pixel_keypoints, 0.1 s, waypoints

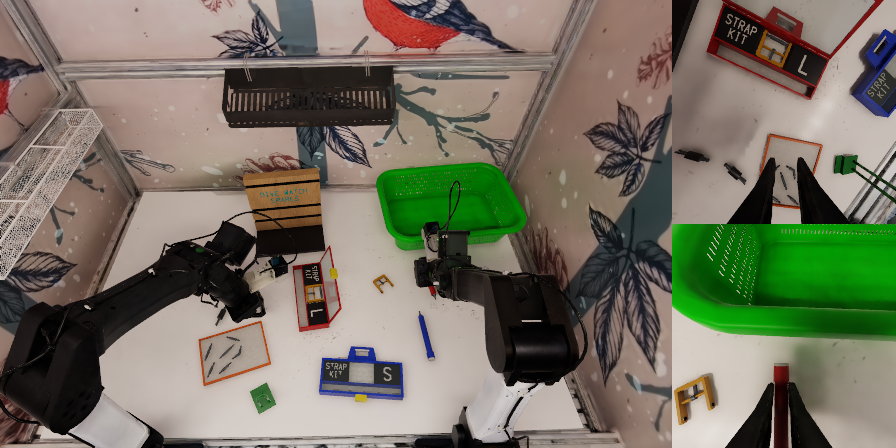R 229 110 986, -11 -1 99, 99 -11 11, 13. L -172 186 847, 32 52 79, 53 59 -60, 22. Camera 876, -1 -63 -77

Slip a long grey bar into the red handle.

R607573499585565500593562499 L375623480400667487390652477
